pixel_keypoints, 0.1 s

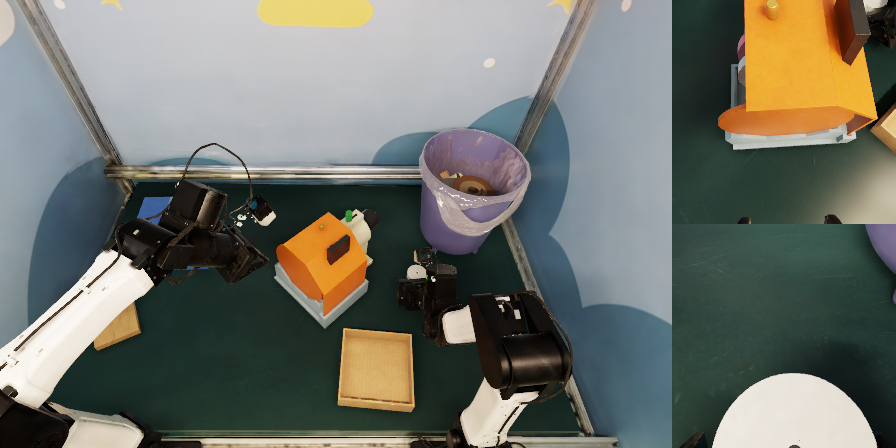R 202 149 997, -12 -23 97, 99 -9 10, 73. L -153 60 754, 49 15 86, 66 58 -47, 33. Camera 882, 2 -64 -76

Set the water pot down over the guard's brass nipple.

R595616499560587499598583498 L374538500430561498413533502
